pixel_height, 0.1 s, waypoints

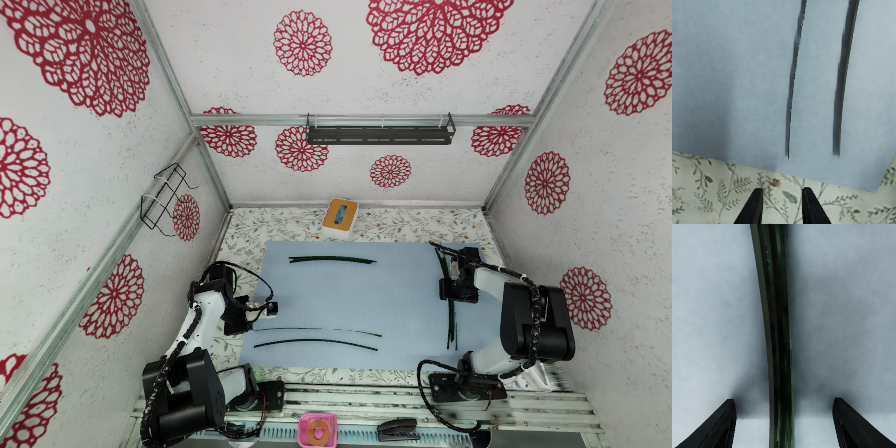R 378 885 440, 3 97 24, 99 0 -14, 64. L -281 828 329, 14 98 11, 14 9 -99, 27. Camera 901, -2 75 66, 100 2 0

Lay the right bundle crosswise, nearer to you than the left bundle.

R451295018500499501448 L249323072500499500501
